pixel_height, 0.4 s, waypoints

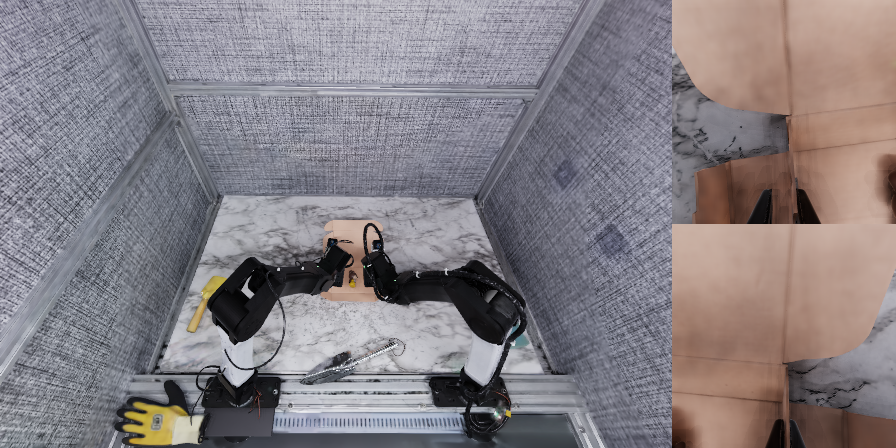R 140 848 499, -5 69 73, 100 -2 9, 3. L -16 852 489, 6 80 60, 99 3 -15, 15. Camera 881, 1 77 64, 100 -1 0

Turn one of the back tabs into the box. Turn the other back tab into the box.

R375268034500500500497 L330272030469502498501
